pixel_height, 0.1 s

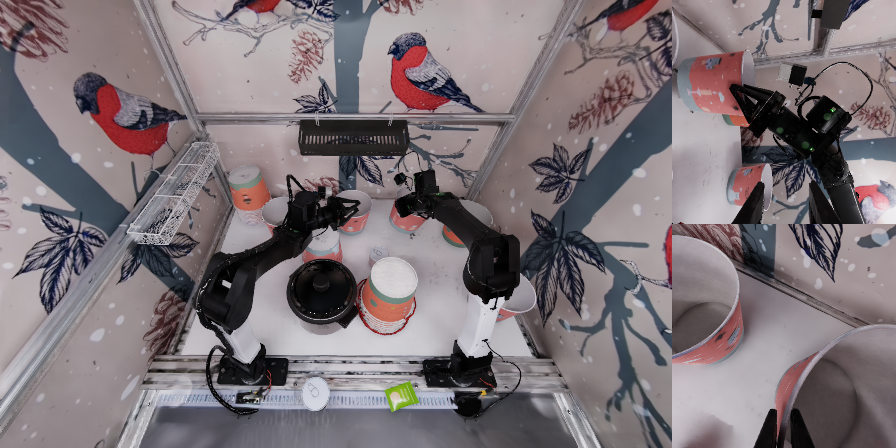R 239 673 681, -27 71 65, 89 -8 45, 8. L 60 562 563, 88 7 46, 11 -99 -6, 27. Camera 849, 0 75 66, 100 0 0

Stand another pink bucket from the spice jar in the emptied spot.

R398211139493497484495 L355207285499500500501
